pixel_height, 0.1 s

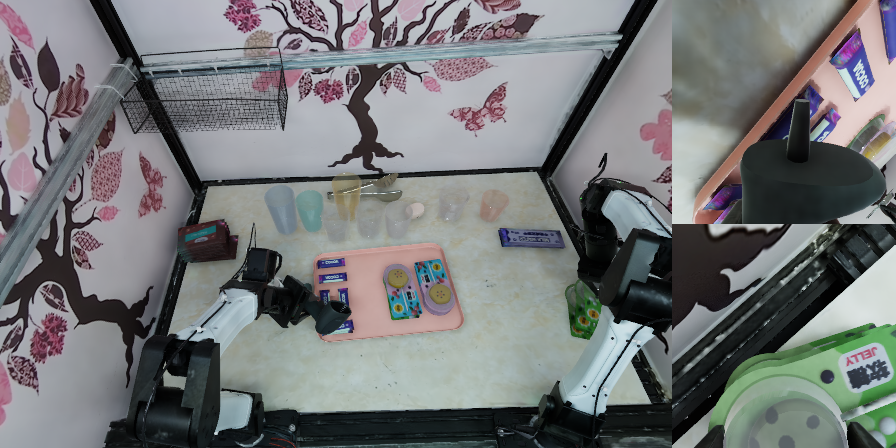R 585 791 411, 35 87 -34, -65 -4 -76, 64. L -104 820 383, 57 78 26, 47 -57 68, 33. Camera 886, -4 79 61, 100 5 0

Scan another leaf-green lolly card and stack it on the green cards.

R603282088502504497490 L311304066500500500467
